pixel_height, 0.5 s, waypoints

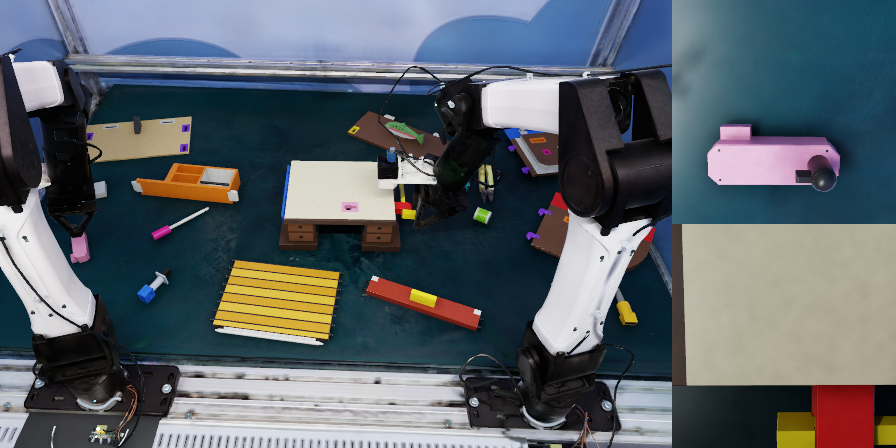R 144 619 590, -37 93 1, 2 0 100, 31. L -438 609 574, -24 96 -11, -42 0 91, 68. Camera 686, 0 74 68, 100 0 0

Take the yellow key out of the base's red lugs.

R421216067500500499469 L074216077500500500501
